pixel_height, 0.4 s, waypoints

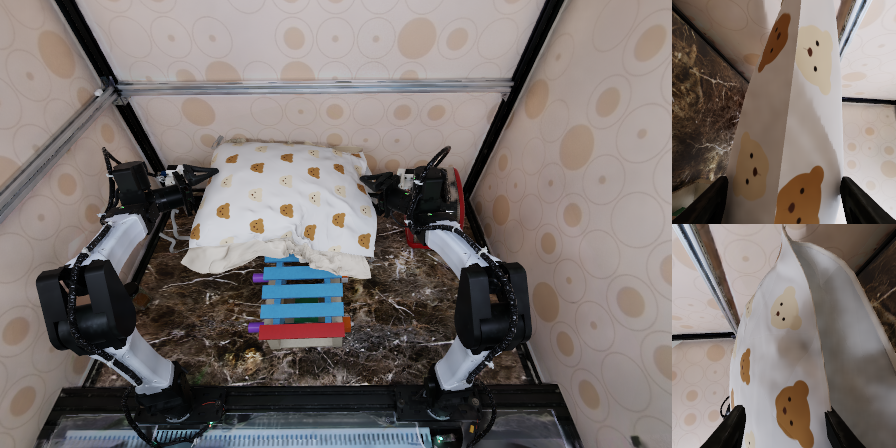R 83 580 620, -73 20 65, 18 98 -11, 55. L -314 560 604, 80 16 58, 14 -99 8, 80. Camera 866, 0 76 64, 100 0 0

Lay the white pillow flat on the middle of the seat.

R373197319516487504501 L221193340517507500501
